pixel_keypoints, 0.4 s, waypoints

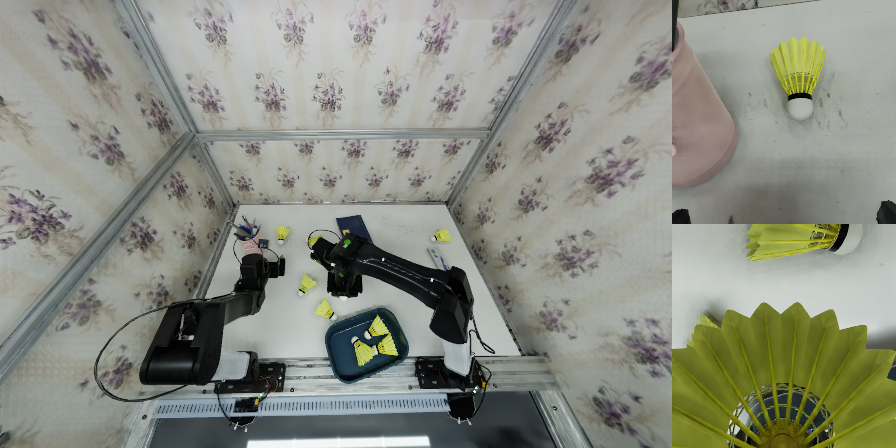R 25 226 679, -2 68 74, 100 2 0, 27. L -260 130 823, -4 -37 93, 99 7 7, 89. Camera 791, 1 -65 -76

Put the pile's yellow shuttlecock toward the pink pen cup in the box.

R511658356503677377516674383 L425577500
